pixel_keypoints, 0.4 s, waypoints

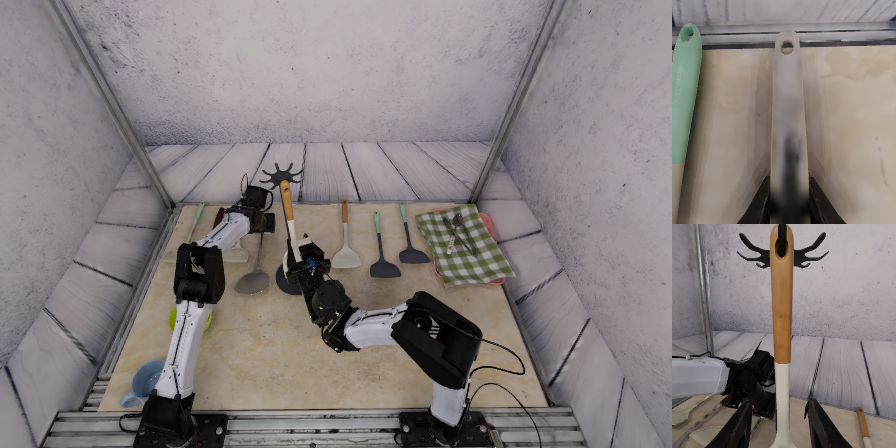R -92 44 785, -35 -85 40, 93 -27 23, 35. L -257 5 1174, 0 11 99, 100 0 0, 22. Camera 891, 0 -67 -74

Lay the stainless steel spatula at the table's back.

R473586530448524530472514529 L420494496437500497420500497
